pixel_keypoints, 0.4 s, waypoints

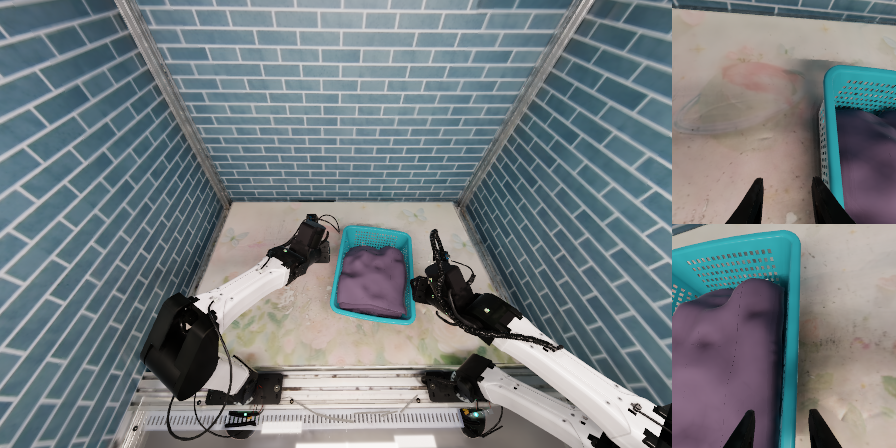R 251 180 687, -11 -4 99, 97 22 11, 37. L -52 80 766, 21 -6 97, 98 -2 -22, 37. Camera 799, 1 -64 -77

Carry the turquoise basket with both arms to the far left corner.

R602617471572591477586597475 L481542502501534498488534500
